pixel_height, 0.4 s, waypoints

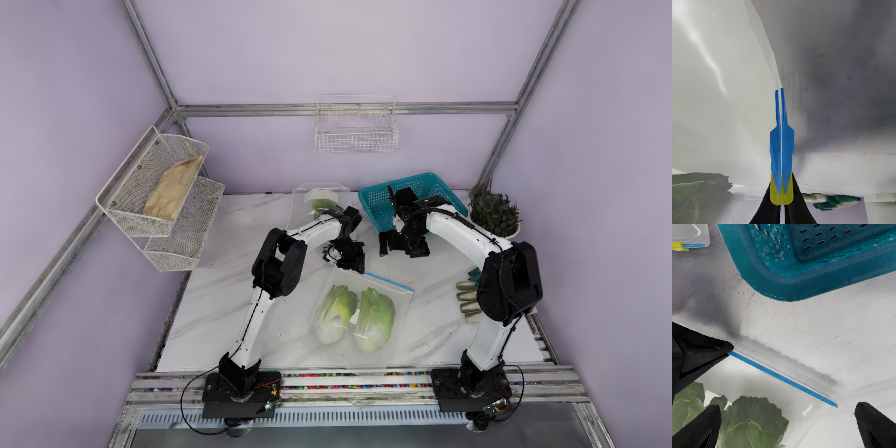R 185 743 504, -15 98 13, 99 15 3, 93. L 78 844 506, 45 87 -21, 41 1 91, 3. Camera 874, -1 76 65, 100 1 0

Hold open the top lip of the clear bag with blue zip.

R399256129486521493501 L361262092500501500497
